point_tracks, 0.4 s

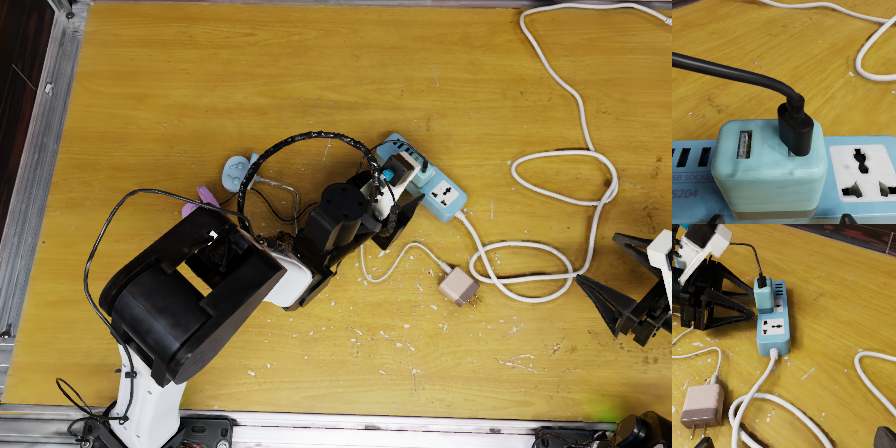R 326 46 653, -64 -54 55, 73 -64 23, 73. L 103 -55 813, 68 -49 54, 68 69 -24, 52. Camera 793, -1 -33 -95
0: (705.8, 325.7, 0.587)
1: (580.9, 287.8, 0.642)
2: (628.6, 237.4, 0.663)
10: (351.1, 227.1, 0.748)
11: (421.5, 203.9, 0.804)
12: (387.5, 171.6, 0.821)

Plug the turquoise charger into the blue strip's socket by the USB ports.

0: (705.9, 325.6, 0.587)
1: (581.1, 287.7, 0.642)
2: (628.5, 237.4, 0.663)
10: (363.2, 231.5, 0.690)
11: (430.9, 203.4, 0.757)
12: (388.3, 178.8, 0.781)
